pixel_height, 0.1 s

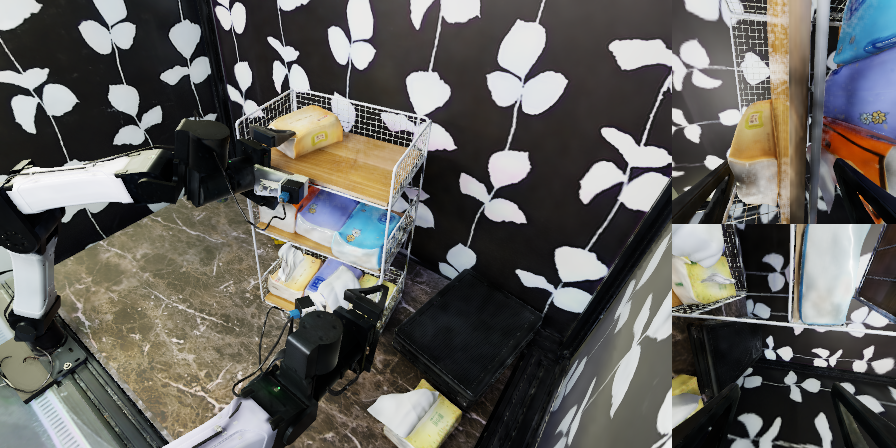R 70 551 422, 60 18 78, 10 -98 15, 95. L -92 389 646, 66 18 73, -11 98 -14, 95. Camera 800, 0 64 77, 100 0 0

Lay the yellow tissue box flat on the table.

R379312255502503500501 L279177399506500499499
